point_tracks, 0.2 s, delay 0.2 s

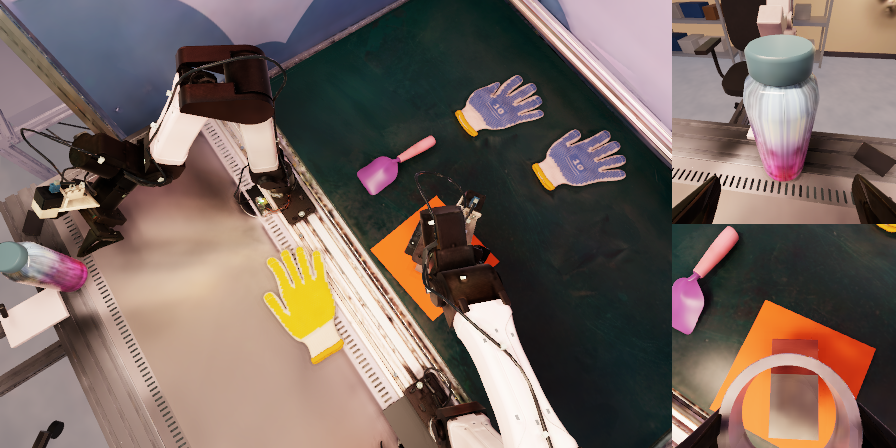R 206 35 792, 22 -22 95, 91 40 -12, 87. L -502 16 796, -71 69 12, -66 -72 23, 98. Camera 898, 0 -29 -96
0: (447.2, 262.2, 0.678)
1: (419.0, 231.1, 0.798)
2: (472.1, 254.2, 0.785)
10: (112.1, 187.9, 0.783)
11: (55.1, 210.2, 0.810)
12: (86.9, 255.3, 0.783)

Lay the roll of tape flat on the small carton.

0: (451.1, 262.0, 0.677)
1: (427.8, 231.3, 0.796)
2: (473.8, 252.1, 0.783)
10: (112.0, 187.9, 0.782)
11: (54.9, 210.0, 0.810)
12: (86.9, 255.4, 0.782)
